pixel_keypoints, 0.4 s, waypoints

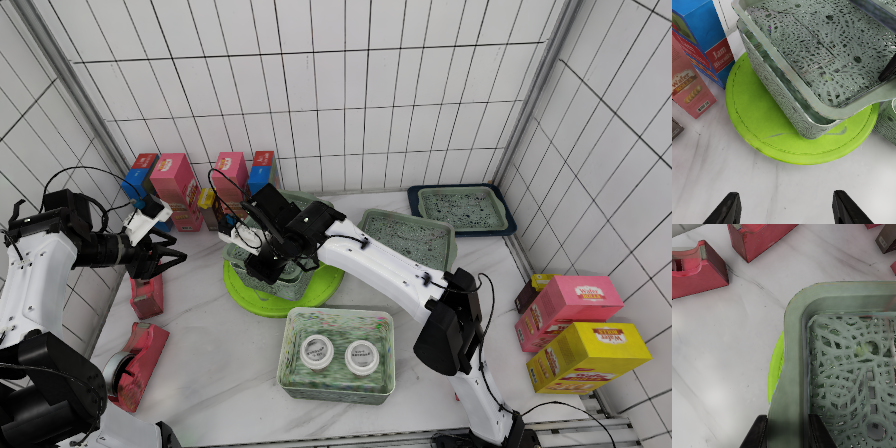R -167 89 726, -56 38 73, 36 -69 63, 25. L -331 52 719, 63 5 78, 62 57 -54, 55. Camera 818, -2 -66 -75

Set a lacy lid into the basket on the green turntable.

R448538514420571523424559501 L274538500346553502335522498
